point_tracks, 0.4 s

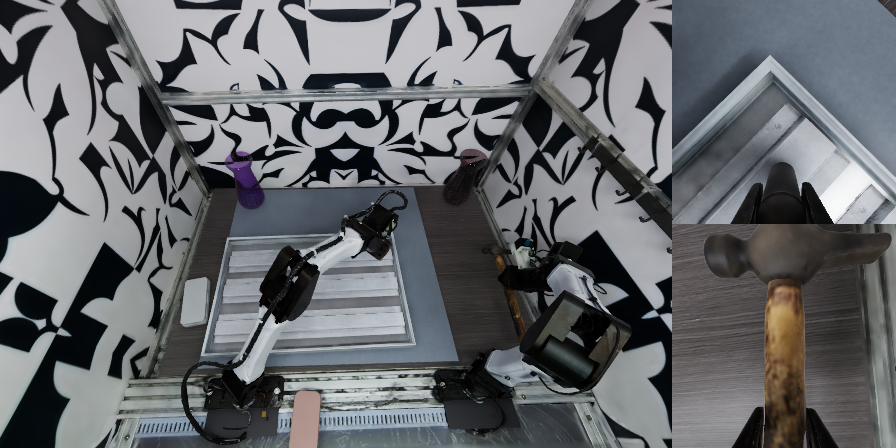R 521 169 871, -6 20 98, 99 12 3, 25. L 144 78 961, 34 22 92, 74 55 -40, 23. Camera 880, 0 -60 -80
0: (535.2, 278.6, 0.754)
1: (498.9, 278.2, 0.870)
2: (513.3, 279.9, 0.872)
10: (370.6, 241.3, 0.851)
11: (383.7, 250.9, 0.952)
12: (373.5, 243.5, 0.969)

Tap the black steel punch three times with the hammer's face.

0: (534.6, 278.8, 0.755)
1: (502.1, 278.1, 0.872)
2: (508.3, 278.9, 0.873)
10: (370.6, 241.3, 0.851)
11: (382.0, 249.7, 0.955)
12: (375.2, 244.7, 0.966)
